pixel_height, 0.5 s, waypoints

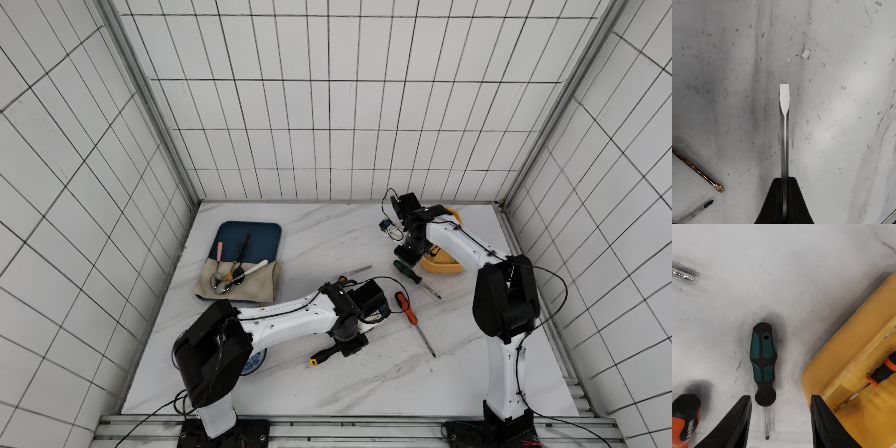R 222 802 560, 7 96 27, 69 -24 68, 43. L 36 826 317, 12 99 11, 46 4 -88, 4. Camera 891, 0 76 65, 100 0 0

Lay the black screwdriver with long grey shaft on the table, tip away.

R410254098505498501501 L348345073502492496496
